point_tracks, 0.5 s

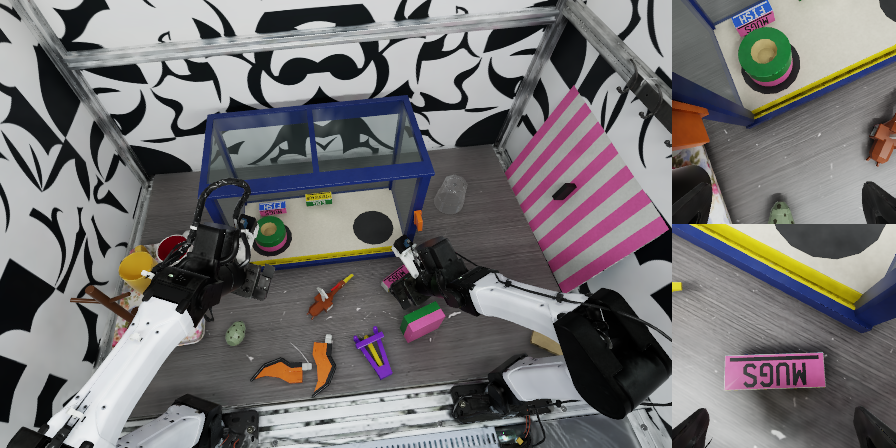R 176 137 910, -31 9 95, 80 -52 31, 95. L -189 93 785, 11 -2 99, 95 29 -10, 94. Camera 889, -3 -56 -83
0: (435.3, 282.8, 0.796)
1: (390.1, 293.3, 0.892)
2: (424.6, 267.0, 0.928)
10: (223.1, 277.7, 0.666)
11: (271.7, 276.3, 0.779)
12: (221.6, 260.1, 0.790)

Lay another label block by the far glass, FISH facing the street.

0: (433.8, 282.3, 0.796)
1: (388.1, 292.8, 0.890)
2: (422.5, 266.2, 0.927)
10: (190.7, 294.7, 0.617)
11: (254.1, 295.5, 0.719)
12: (205.1, 274.0, 0.748)
